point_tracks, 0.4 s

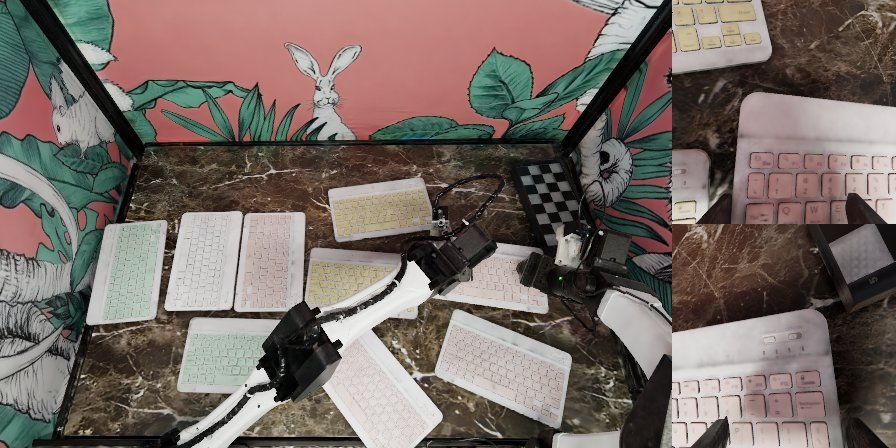R 418 103 847, -7 -3 100, 93 36 7, 66. L 230 79 868, 27 -3 96, 96 -5 -27, 66. Camera 865, -2 -48 -88
0: (572.8, 283.3, 0.728)
1: (517.0, 266.1, 0.844)
2: (553.7, 280.5, 0.851)
10: (442.3, 268.4, 0.753)
11: (464.1, 260.1, 0.857)
12: (422.9, 261.1, 0.880)

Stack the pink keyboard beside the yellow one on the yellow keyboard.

0: (560.9, 276.9, 0.715)
1: (500.3, 261.2, 0.825)
2: (535.2, 273.7, 0.841)
10: (445.9, 269.3, 0.724)
11: (473.1, 260.0, 0.821)
12: (430.2, 261.5, 0.851)
